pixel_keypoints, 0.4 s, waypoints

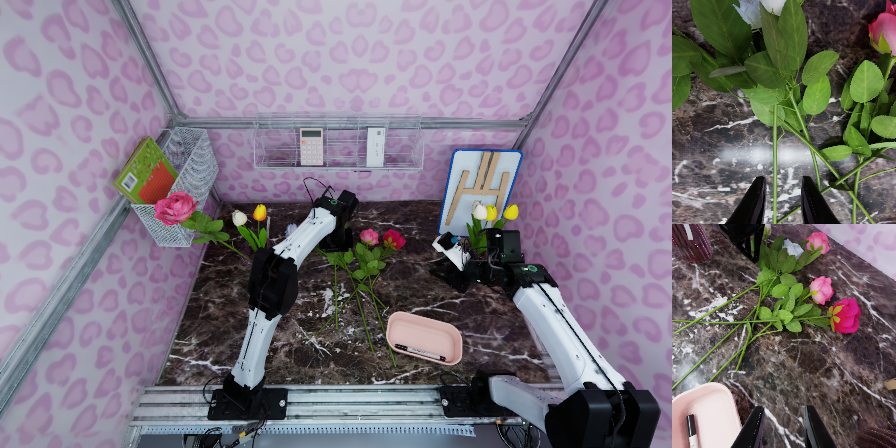R 276 121 766, -58 5 81, 64 -59 49, 26. L 3 88 930, 4 51 86, 100 -5 -2, 26. Camera 885, -1 -63 -77

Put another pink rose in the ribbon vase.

R643572500595577497605557503 L498515498508544493491545493
